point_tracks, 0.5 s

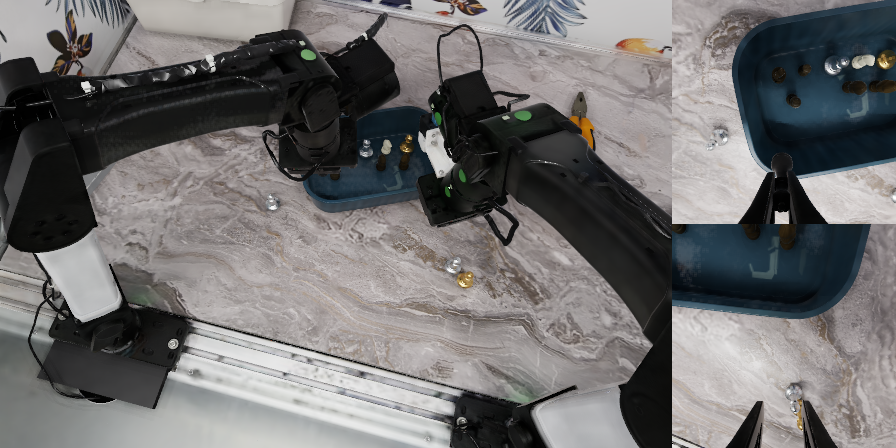R 156 -22 672, -5 23 97, 95 -28 11, 28. L -21 -90 689, 2 18 98, 100 -2 -2, 11. Camera 722, -1 -40 -92
0: (471.1, 182.5, 0.556)
1: (428.5, 213.3, 0.670)
2: (459.1, 204.3, 0.675)
10: (316.2, 132.9, 0.571)
11: (332.0, 163.1, 0.689)
12: (311.0, 163.6, 0.689)

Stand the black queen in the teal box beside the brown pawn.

0: (509.2, 223.8, 0.523)
1: (454.9, 247.5, 0.637)
2: (486.6, 235.1, 0.644)
10: (345.6, 112.3, 0.587)
11: (348.2, 144.6, 0.706)
12: (335.1, 145.8, 0.705)
